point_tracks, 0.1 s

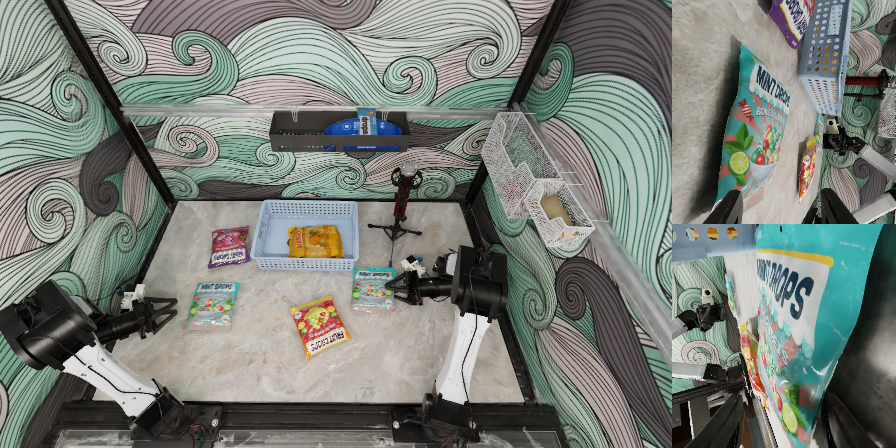R 168 202 979, -92 14 35, 36 65 67, 45. L -458 234 894, 73 -22 64, 31 -74 -60, 45. Camera 912, 0 -64 -77
0: (431.4, 287.1, 0.937)
1: (388.3, 284.4, 0.957)
2: (393.5, 295.3, 1.001)
10: (121.9, 326.2, 0.817)
11: (171.9, 301.0, 0.874)
12: (171.9, 314.5, 0.913)

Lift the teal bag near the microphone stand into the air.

0: (427.9, 286.9, 0.941)
1: (385.3, 285.6, 0.966)
2: (391.0, 295.5, 1.006)
10: (131.5, 319.3, 0.800)
11: (182.8, 295.8, 0.860)
12: (181.2, 310.8, 0.898)
